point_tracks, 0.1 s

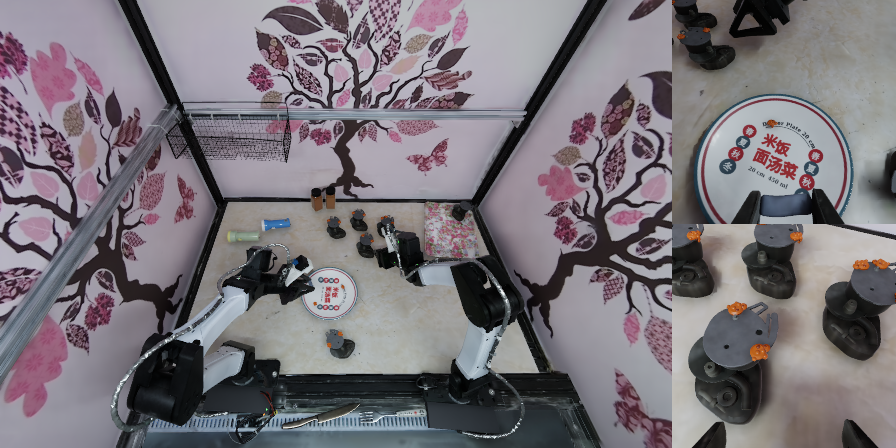R 180 96 1013, -32 -19 93, 92 -29 26, 66. L -85 187 838, 80 15 58, 33 69 -64, 29. Camera 903, 1 -63 -78
0: (401.7, 259.6, 0.902)
1: (373.9, 253.4, 1.002)
2: (394.1, 246.0, 1.025)
10: (271.9, 283.8, 0.768)
11: (310.5, 291.4, 0.822)
12: (306.2, 278.0, 0.854)

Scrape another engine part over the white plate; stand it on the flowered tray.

0: (395.5, 260.6, 0.885)
1: (366.0, 254.8, 0.979)
2: (385.9, 245.5, 1.006)
10: (271.9, 283.8, 0.768)
11: (309.2, 287.3, 0.831)
12: (307.5, 281.8, 0.844)
